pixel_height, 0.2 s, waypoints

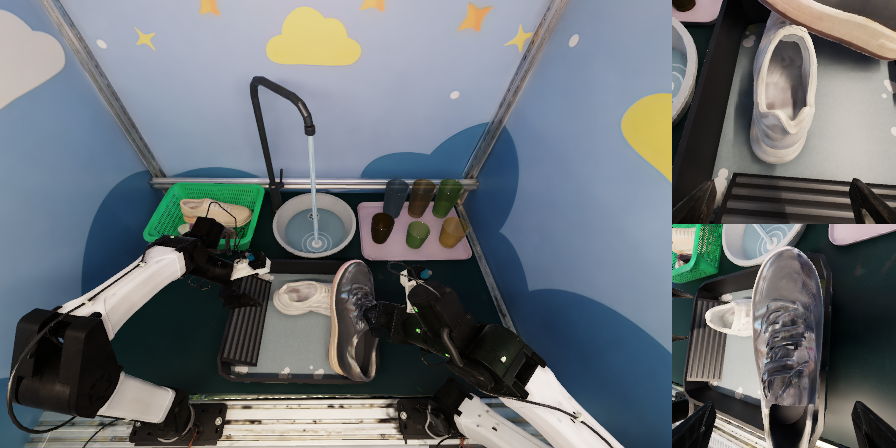R 120 586 223, -44 74 51, 88 47 6, 96. L -187 659 331, 70 71 3, 4 0 -100, 93. Camera 794, 1 77 64, 100 -2 0

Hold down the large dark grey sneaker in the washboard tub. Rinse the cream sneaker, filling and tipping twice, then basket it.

R387318203498501498501 L264285140498504492501
